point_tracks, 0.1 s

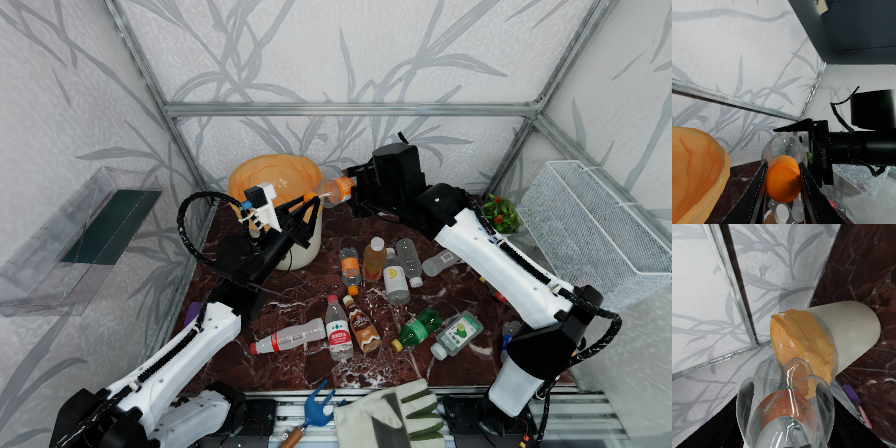R 27 -91 625, -54 -28 79, 11 91 39, 60. L -53 -48 558, 58 -77 26, 65 24 -72, 30. Camera 795, 0 -64 -77
0: (382.0, 195.5, 0.530)
1: (346.0, 168.7, 0.610)
2: (349.1, 201.7, 0.641)
10: (274.2, 246.4, 0.527)
11: (317.7, 203.3, 0.540)
12: (304.1, 199.0, 0.576)

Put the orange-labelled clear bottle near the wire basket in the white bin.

0: (382.0, 195.5, 0.530)
1: (346.7, 176.0, 0.616)
2: (348.5, 194.9, 0.635)
10: (273.9, 246.3, 0.528)
11: (313.1, 202.1, 0.553)
12: (307.6, 200.4, 0.567)
